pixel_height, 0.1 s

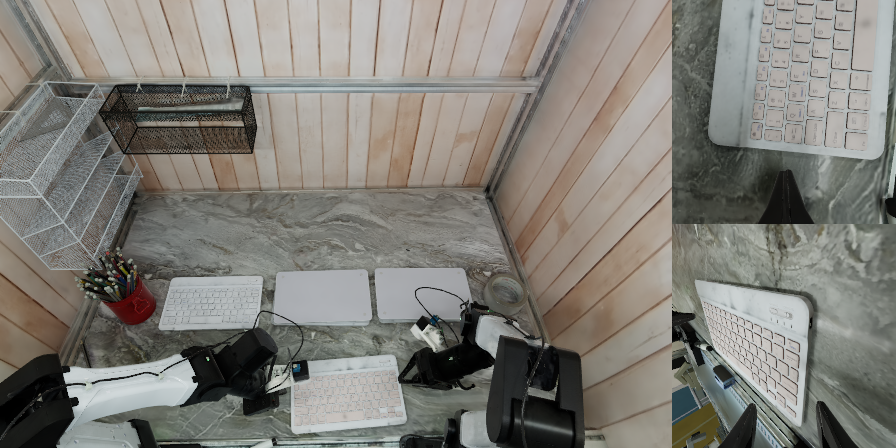R 161 863 266, -69 72 -8, 72 69 6, 41. L -118 875 245, 47 88 9, 18 1 -98, 0. Camera 908, 0 78 63, 100 0 0

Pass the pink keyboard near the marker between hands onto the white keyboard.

R410380044500501500501 L281391032500500500500
